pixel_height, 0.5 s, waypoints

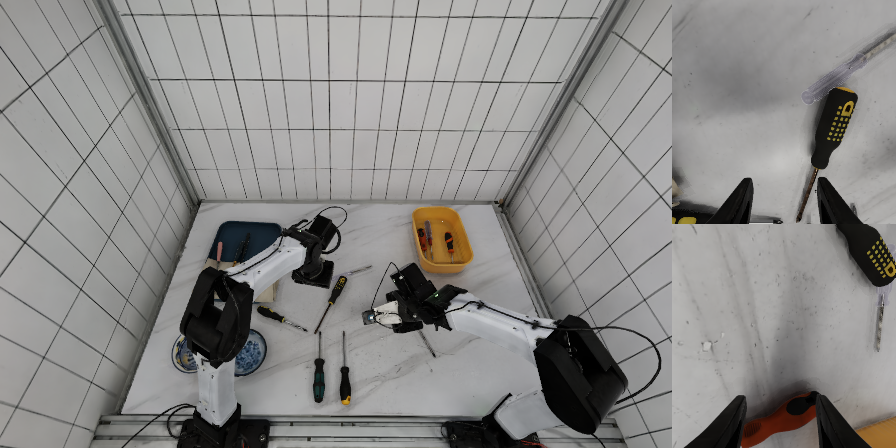R 153 828 394, -27 89 35, -19 -41 89, 51. L -50 811 480, 10 98 19, 97 -6 -23, 47. Camera 891, 0 76 65, 100 0 0

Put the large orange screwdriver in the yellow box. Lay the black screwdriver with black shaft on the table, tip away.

R404293082512536518501 L330280072505515501499
